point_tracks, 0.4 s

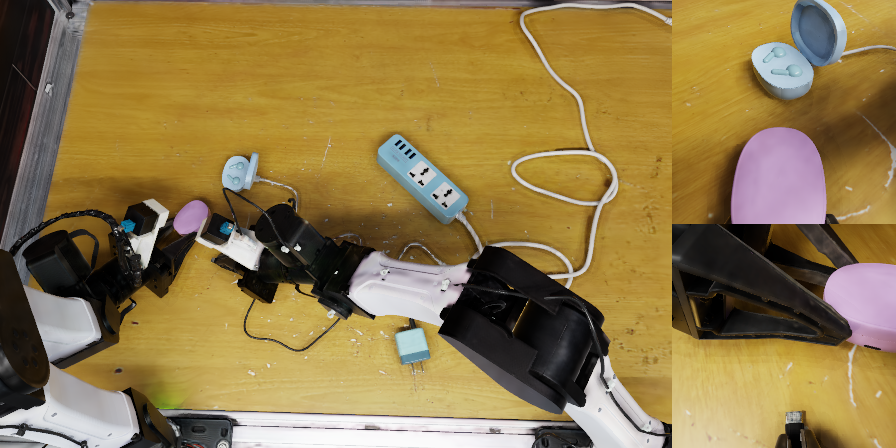R -166 56 807, -83 2 56, 27 -87 42, 7. L -235 12 815, 55 -56 62, 80 56 -21, 37. Camera 793, -1 -33 -95
0: (287.5, 263.0, 0.740)
1: (222.1, 269.5, 0.801)
2: (228.7, 253.0, 0.813)
10: (116.8, 281.0, 0.741)
11: (194.8, 242.5, 0.809)
12: (166.7, 221.0, 0.821)

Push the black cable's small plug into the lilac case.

0: (287.0, 270.5, 0.731)
1: (225.6, 251.2, 0.799)
2: (234.3, 240.4, 0.806)
10: (116.9, 281.1, 0.741)
11: (193.1, 241.4, 0.810)
12: (168.5, 222.5, 0.821)
